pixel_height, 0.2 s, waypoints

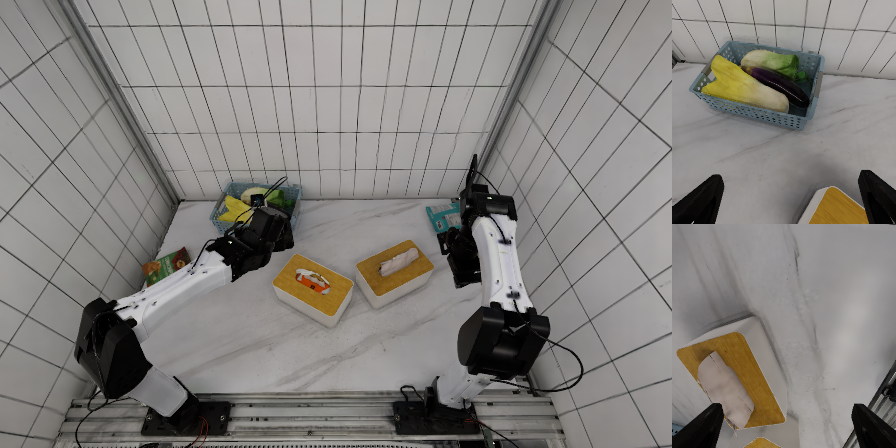R 294 670 427, 1 100 9, 15 9 -99, 93. L -193 655 538, -11 56 82, 99 0 13, 93. Camera 885, 0 76 65, 100 0 0

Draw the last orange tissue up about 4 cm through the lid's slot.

R453268215500500500501 L267231231500499501501
